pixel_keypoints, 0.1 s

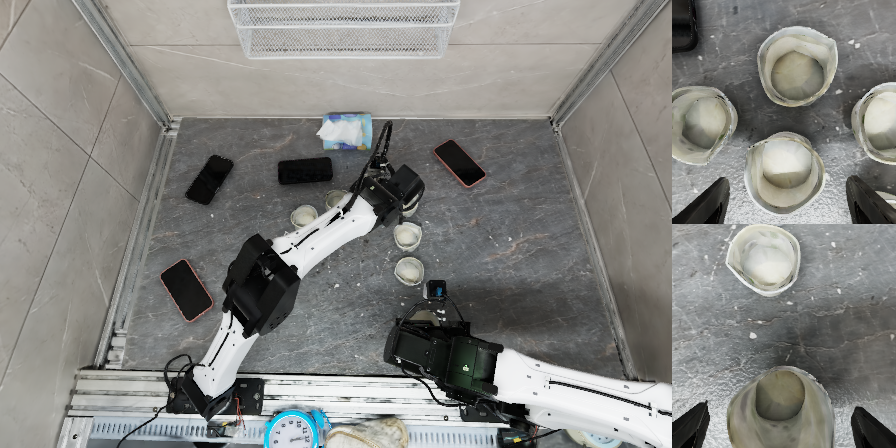R 186 210 736, 4 -11 99, 100 3 -4, 90. L 86 -36 861, -1 -6 100, 100 1 1, 80. Camera 842, -2 -42 -91

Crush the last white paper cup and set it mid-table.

R602693513563653511613654512 L541473475557472478515471479
